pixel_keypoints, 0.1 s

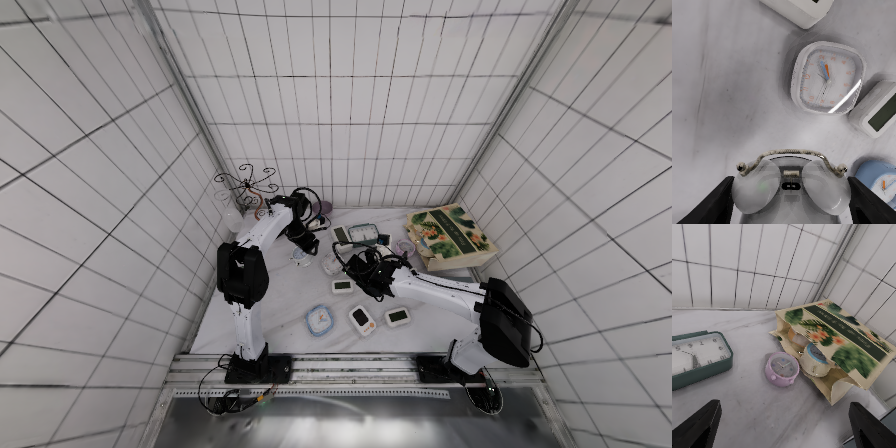R 198 97 696, 51 -47 72, 85 14 -52, 93. L -111 97 786, 23 64 73, 71 40 -57, 76. Camera 800, 0 -65 -76

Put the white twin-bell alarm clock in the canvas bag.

R535582458528538456561546468 L464500494482531513472525480
